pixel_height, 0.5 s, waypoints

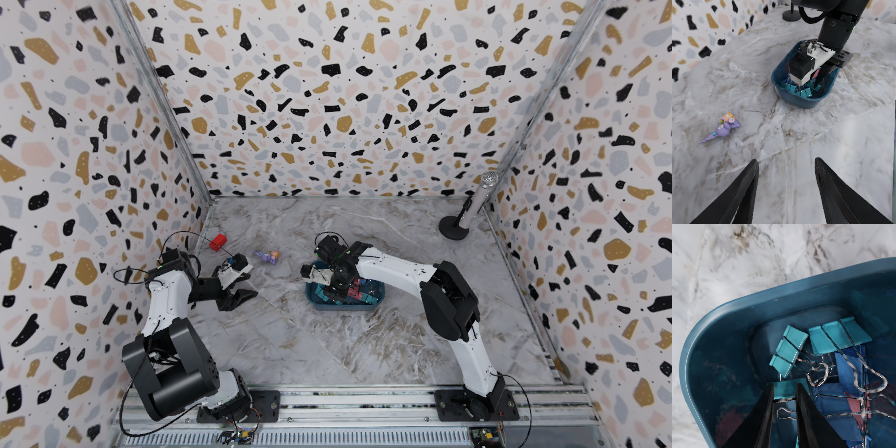R 2 847 421, -24 97 7, 27 0 96, 20. L -225 737 386, 70 59 40, 49 0 -87, 59. Camera 891, 1 77 64, 100 -2 0

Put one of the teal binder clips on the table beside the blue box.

R339289093498501498480 L250286153500500500501
